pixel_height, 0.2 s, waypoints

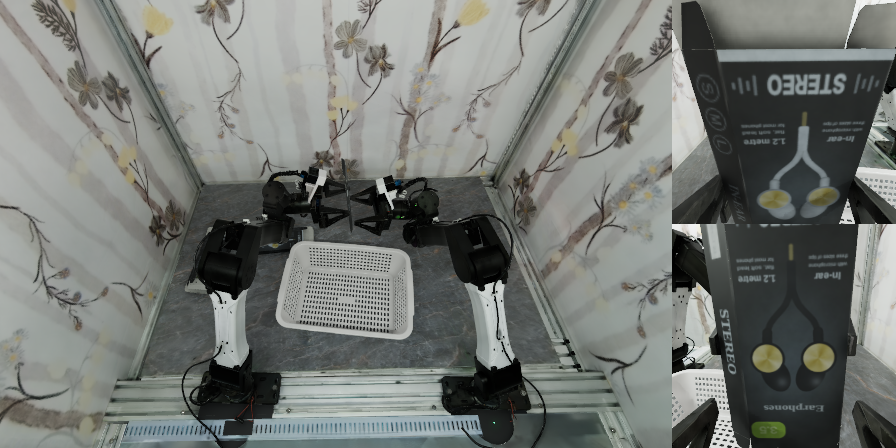R 48 678 577, -99 -11 -8, -9 8 99, 95. L 14 635 573, 100 -8 -1, -1 -3 -100, 89. Camera 883, -1 79 61, 100 2 0

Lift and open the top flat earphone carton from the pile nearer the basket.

R357211203499500500500 L346201246499500500499
